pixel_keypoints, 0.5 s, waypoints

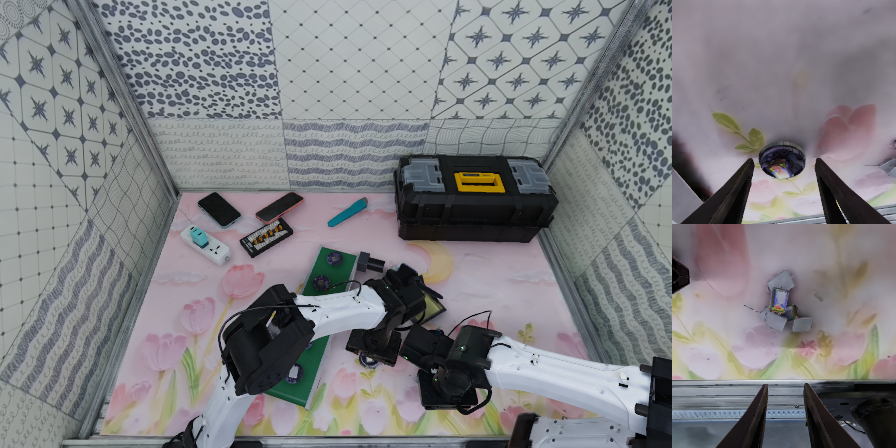R 208 358 769, 0 64 77, 100 0 0, 34. L 83 302 874, -1 65 76, 94 26 -21, 60. Camera 887, 0 -64 -77

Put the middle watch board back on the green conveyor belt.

R615733500587762500615761500 L540661502548701504523688499
